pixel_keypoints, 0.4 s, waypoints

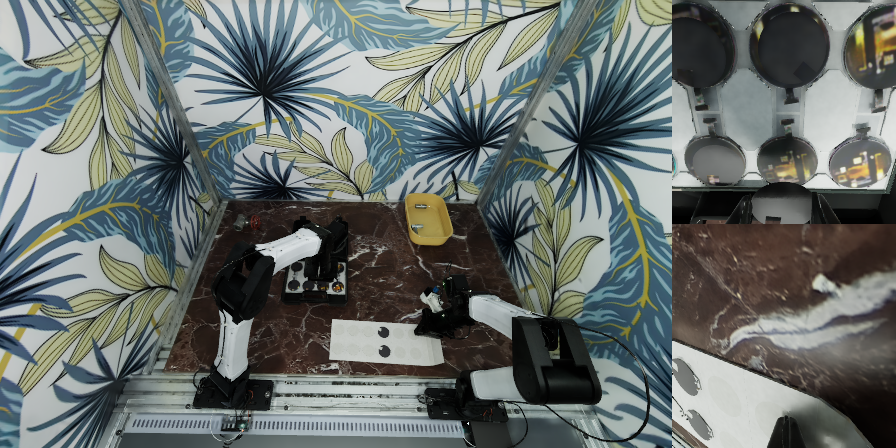R 252 329 854, -51 54 67, 86 38 35, 0. L -46 188 925, -1 63 78, 100 3 -2, 33. Camera 870, 1 -66 -75

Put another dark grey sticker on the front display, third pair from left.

R612646502580665502586667501 L486559519494588517481587516
